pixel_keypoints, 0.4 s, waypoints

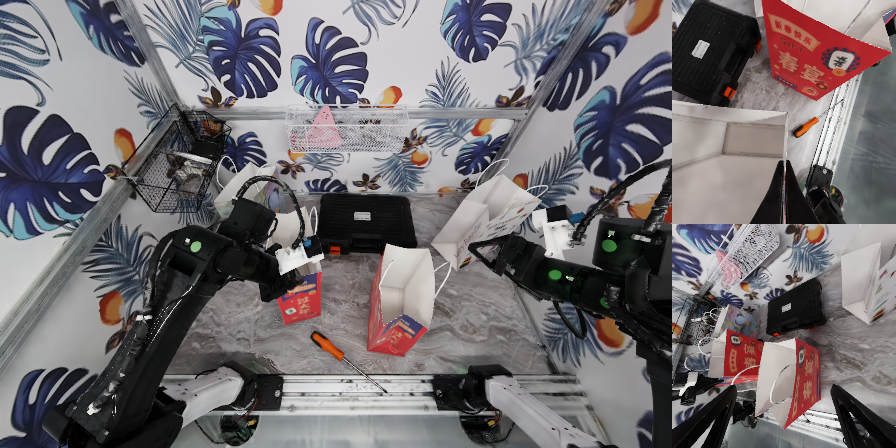R 292 64 461, -40 -17 90, 80 41 43, 94. L -85 126 543, 51 40 76, 34 72 -60, 3. Camera 798, 0 -63 -78

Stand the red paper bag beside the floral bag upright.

L381585473426586516422580503
